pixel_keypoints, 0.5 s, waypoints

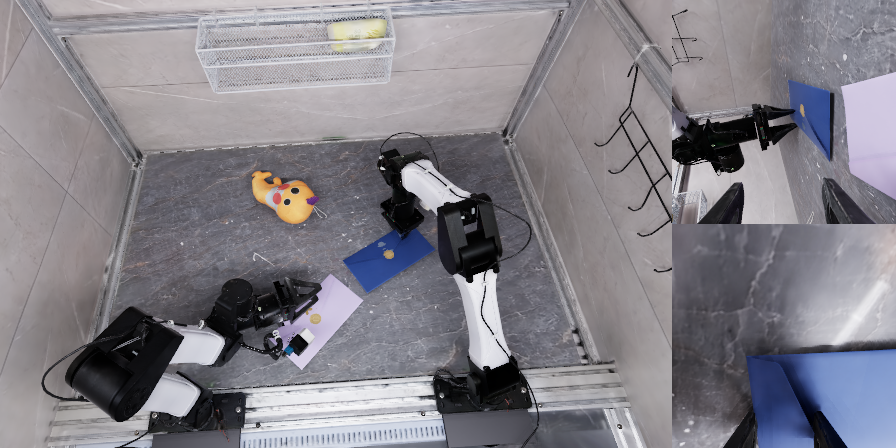R 171 18 1084, 7 59 80, 55 65 -52, 35. L -50 156 901, 90 -22 39, -19 59 78, 47. Camera 958, -2 -51 -86

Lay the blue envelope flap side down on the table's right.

R566487416551523418560543421 L426628499475615502480592496
